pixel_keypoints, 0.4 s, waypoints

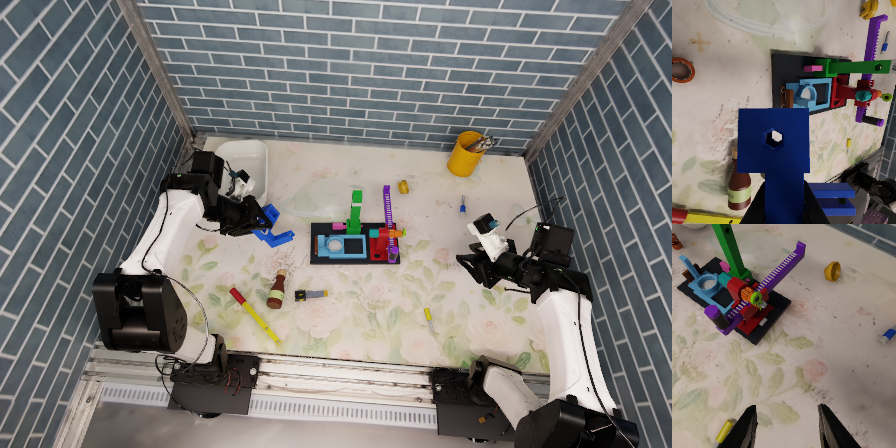R 306 70 811, -47 -17 87, 79 -51 33, 43. L -173 4 841, 57 27 77, 81 -31 -49, 19. Camera 911, 2 -51 -86

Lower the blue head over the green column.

R678567500621557499641533501 L404464469453472464447479461
